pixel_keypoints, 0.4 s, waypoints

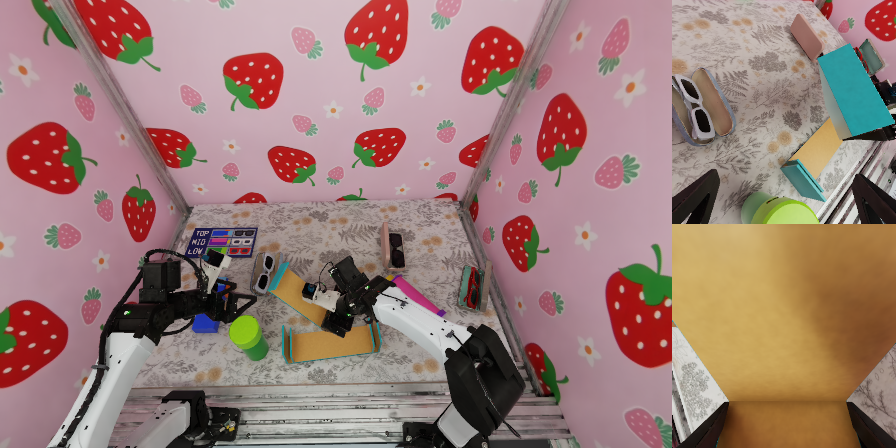R -16 250 815, -44 44 78, 31 -74 59, 80. L -238 172 734, 68 -1 74, 73 18 -67, 96. Camera 900, -2 -65 -76

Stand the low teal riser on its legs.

R520623473477639450484610428 L380622491440636396432578434
